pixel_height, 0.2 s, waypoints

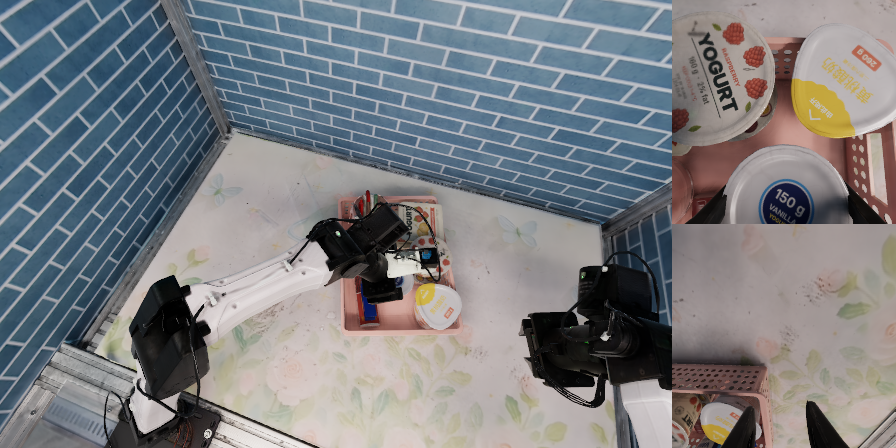R 334 575 66, 3 99 13, 2 13 -99, 36. L 125 637 206, 55 83 0, 2 -2 -100, 69. Camera 752, 0 88 47, 100 0 0

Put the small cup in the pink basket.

R530347178499501500501 L397282090502500499461
